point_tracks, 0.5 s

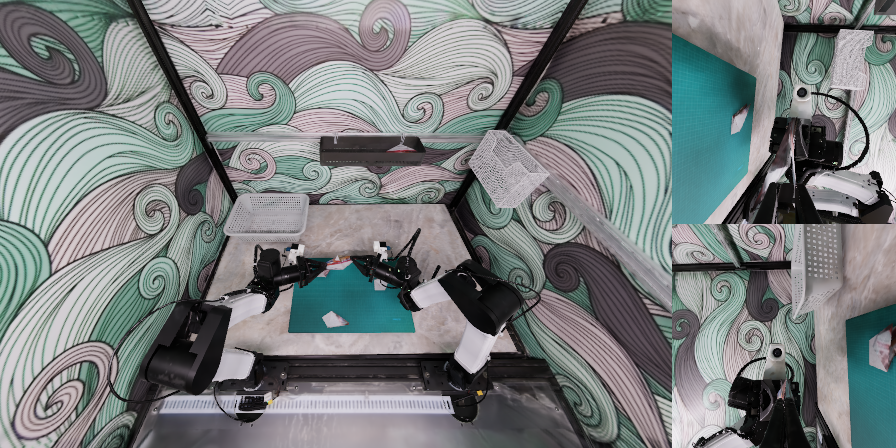R 62 124 743, -88 -34 31, 1 66 75, 1. L -44 147 714, 92 -14 37, 17 -71 -69, 12. Camera 800, 0 -65 -76
0: (385.6, 272.9, 0.705)
1: (353.4, 257.2, 0.735)
2: (353.1, 260.3, 0.750)
10: (288.1, 275.2, 0.670)
11: (323.9, 264.3, 0.703)
12: (322.7, 269.6, 0.726)

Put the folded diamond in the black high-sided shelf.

0: (388.6, 271.3, 0.701)
1: (356.4, 255.1, 0.733)
2: (356.1, 258.2, 0.748)
10: (270.9, 280.6, 0.657)
11: (308.3, 269.5, 0.689)
12: (307.6, 274.7, 0.711)
